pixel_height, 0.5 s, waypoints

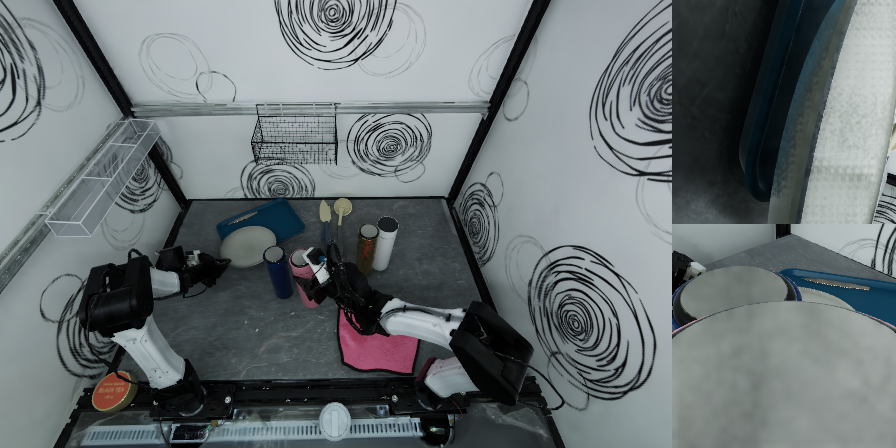R -81 679 407, -75 26 61, 63 -1 78, 64. L -374 834 532, 51 51 70, 22 -86 46, 8. Camera 881, 0 76 65, 100 0 0

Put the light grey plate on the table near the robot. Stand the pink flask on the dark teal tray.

R309242230507510508459 L213276078513515502492
